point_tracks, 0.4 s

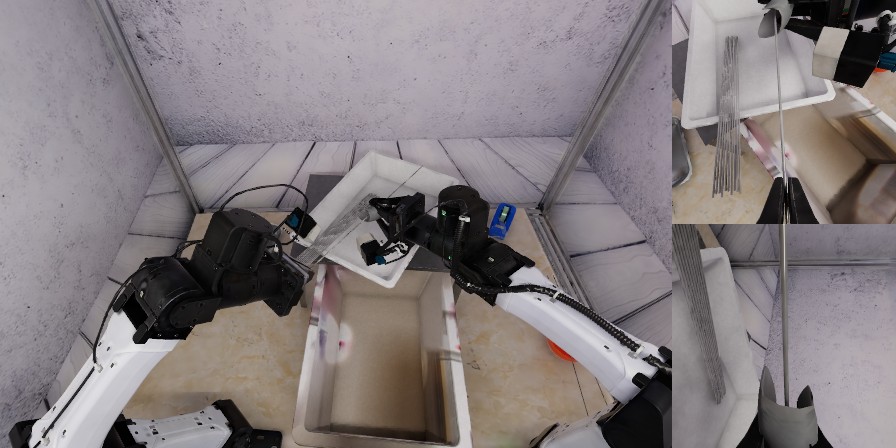R 79 -32 708, -69 -39 61, -15 -75 -65, 22. L -51 84 613, 56 3 83, 71 50 -50, 2. Camera 883, -4 -68 -74
0: (429.0, 232.5, 0.635)
1: (377.3, 215.7, 0.721)
2: (375.8, 199.0, 0.694)
10: (251.8, 281.2, 0.514)
11: (310.1, 278.0, 0.608)
12: (301.3, 270.5, 0.619)

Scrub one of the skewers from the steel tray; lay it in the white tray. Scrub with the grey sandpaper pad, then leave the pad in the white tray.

0: (449.0, 207.9, 0.672)
1: (397.5, 194.4, 0.758)
2: (396.7, 179.2, 0.733)
10: (248.8, 284.1, 0.512)
11: (306.7, 280.0, 0.607)
12: (298.7, 273.3, 0.617)
